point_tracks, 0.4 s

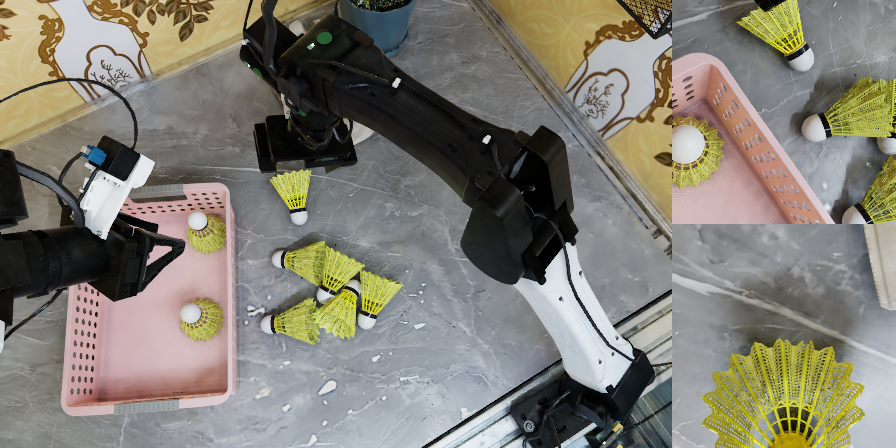R -53 -81 732, -20 39 90, 96 -12 26, 83. L -200 17 578, 52 -12 85, 81 38 -44, 45. Camera 745, 0 -33 -95
0: (312.4, 120.3, 0.624)
1: (263.9, 171.1, 0.719)
2: (333.7, 164.5, 0.745)
10: (56.5, 258.4, 0.476)
11: (179.6, 250.9, 0.564)
12: (141.6, 228.3, 0.592)

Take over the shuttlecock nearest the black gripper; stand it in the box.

0: (306.8, 131.6, 0.657)
1: (259.9, 177.8, 0.752)
2: (327.2, 172.0, 0.780)
10: (56.5, 258.4, 0.476)
11: (179.9, 251.1, 0.563)
12: (141.3, 228.2, 0.592)
